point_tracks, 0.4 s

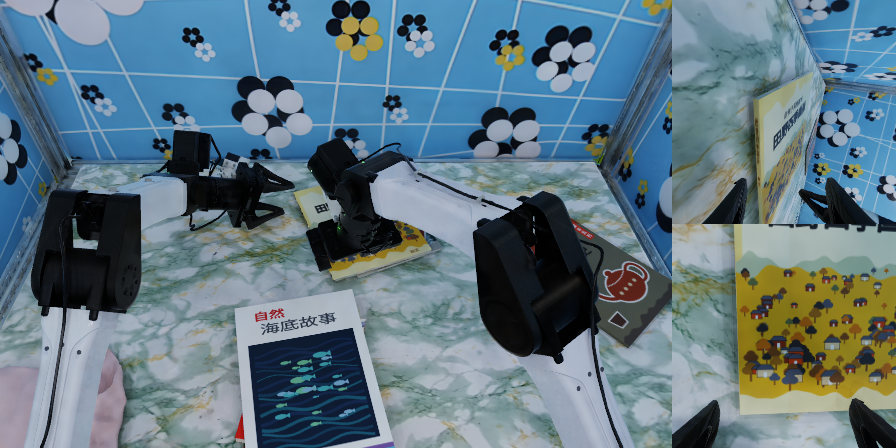R 25 47 870, -6 40 92, 93 -31 20, 92. L -100 -48 952, 85 4 52, 36 -76 -54, 58. Camera 716, 0 -68 -73
0: (357.7, 223.4, 0.760)
1: (319.3, 262.7, 0.859)
2: (381.2, 241.3, 0.881)
10: (218.4, 193.8, 0.890)
11: (288.3, 181.1, 0.931)
12: (275.5, 214.4, 0.973)

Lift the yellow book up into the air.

0: (362.6, 237.8, 0.786)
1: (326.8, 276.4, 0.885)
2: (387.4, 255.2, 0.905)
10: (228.1, 198.9, 0.902)
11: (297.2, 186.1, 0.940)
12: (284.1, 219.0, 0.985)
